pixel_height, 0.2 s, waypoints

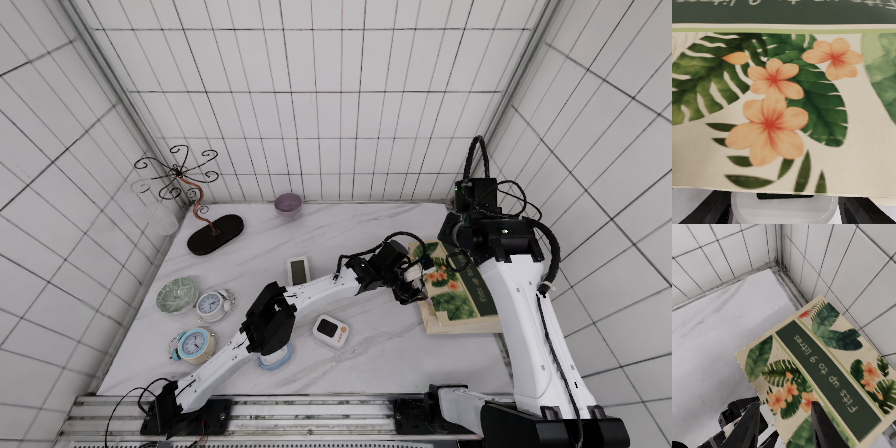R 302 485 383, 35 72 60, 87 0 -50, 36. L 251 724 366, 82 57 4, 12 -11 -99, 67. Camera 800, 0 76 65, 100 0 0

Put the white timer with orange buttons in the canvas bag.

R463234315500500500499 L419286084501500497501
